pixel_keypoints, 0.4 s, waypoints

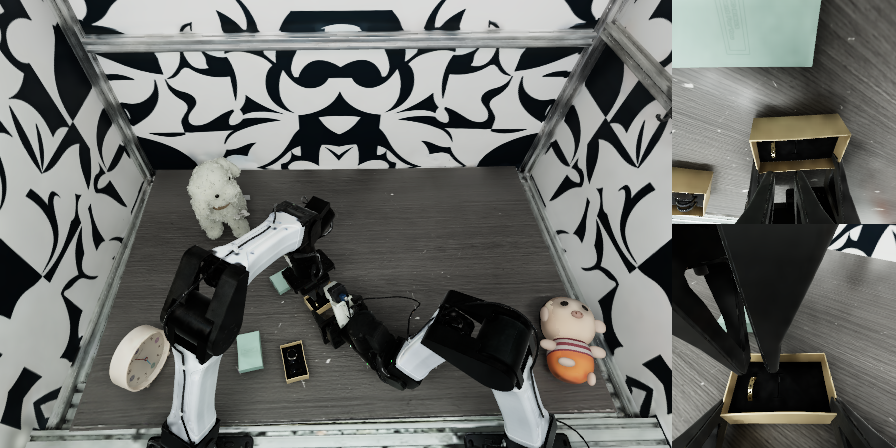R -16 191 926, -55 -38 74, 81 -47 35, 75. L -45 157 908, 17 70 70, 82 -49 30, 13. Camera 876, 1 -60 -80

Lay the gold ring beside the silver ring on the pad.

R523667500478637501508606499 L470561528483609519474618520
